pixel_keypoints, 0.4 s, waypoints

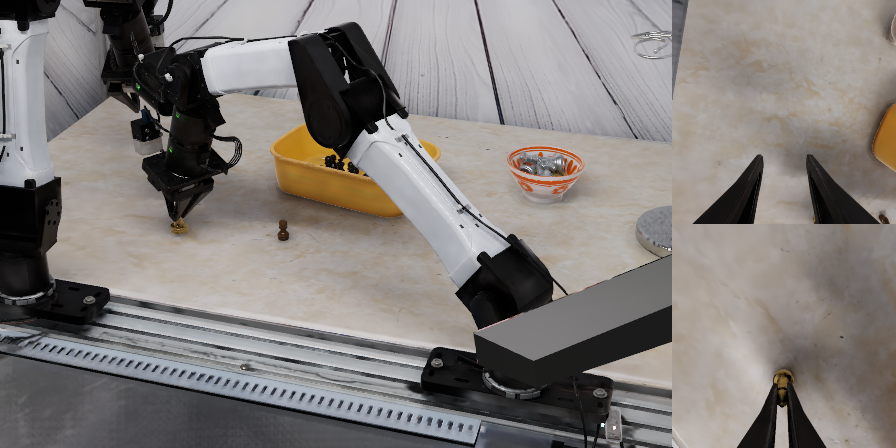R -222 -20 1513, -22 71 67, 74 -32 59, 12. L -282 -183 1651, 8 61 79, 99 0 -10, 43. Camera 731, 0 -88 -47

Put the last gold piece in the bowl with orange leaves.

R355380499337480502349474497 L239266515292311522254303529
